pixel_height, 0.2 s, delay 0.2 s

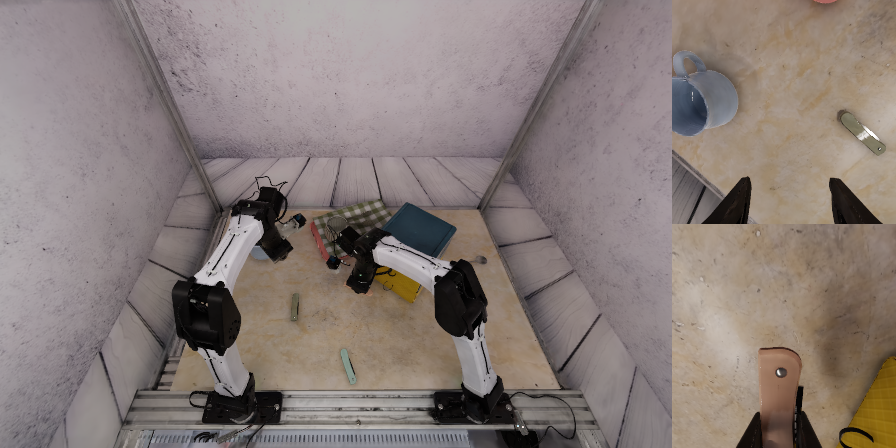R 71 812 445, -7 100 3, 44 1 90, 22. L -180 705 512, 3 97 26, 68 17 -72, 48. Camera 903, 0 75 66, 100 0 0

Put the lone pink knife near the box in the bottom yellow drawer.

R359287095503501499478 L279250197502500500501
